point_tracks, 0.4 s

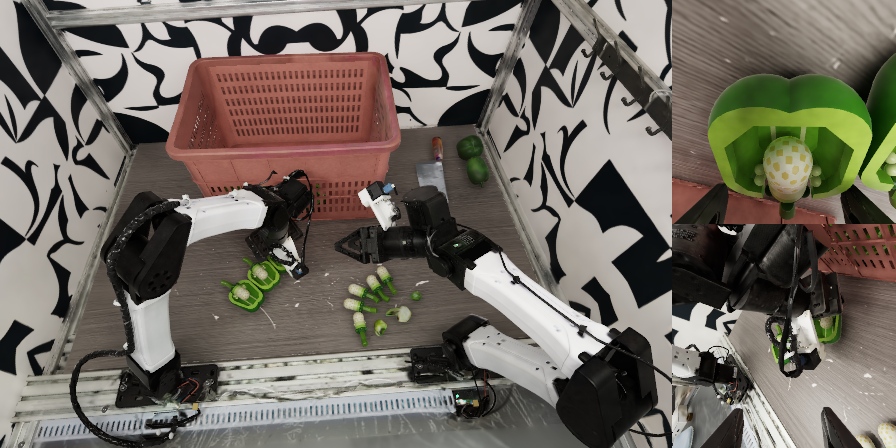R 24 41 737, -85 7 52, 51 -5 86, 51. L -156 53 941, -15 32 93, -80 51 -31, 75. Camera 841, -2 -57 -82
0: (405.5, 242.0, 0.675)
1: (339.0, 246.5, 0.706)
2: (356.4, 242.9, 0.767)
10: (274.6, 230.4, 0.829)
11: (258.3, 254.9, 0.926)
12: (290.5, 235.2, 0.956)

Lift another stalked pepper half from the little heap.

0: (405.5, 242.1, 0.675)
1: (338.9, 246.6, 0.706)
2: (356.3, 243.0, 0.767)
10: (279.2, 238.7, 0.836)
11: (261.6, 262.8, 0.931)
12: (293.6, 243.5, 0.962)
